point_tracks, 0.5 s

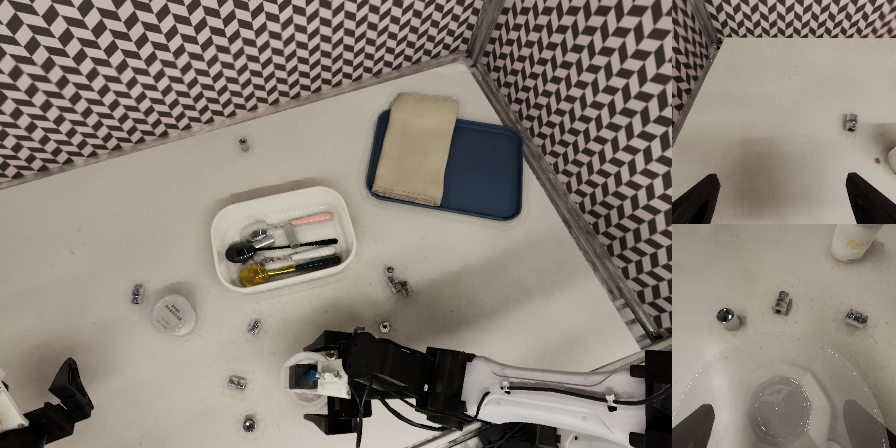R -37 246 670, -76 28 59, -3 -92 40, 90. L -427 221 612, -30 -56 77, 94 -31 14, 89. Camera 766, 1 -40 -92
0: (374.8, 376.9, 0.600)
1: (312.4, 420.8, 0.648)
2: (312.1, 346.0, 0.692)
10: (13.1, 462.6, 0.520)
11: (75.4, 365.2, 0.620)
12: (-4.5, 393.3, 0.604)

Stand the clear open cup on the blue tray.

0: (374.6, 376.3, 0.600)
1: (312.3, 405.7, 0.657)
2: (312.2, 359.3, 0.684)
10: (13.0, 462.5, 0.520)
11: (75.3, 365.1, 0.620)
12: (-4.7, 393.2, 0.604)
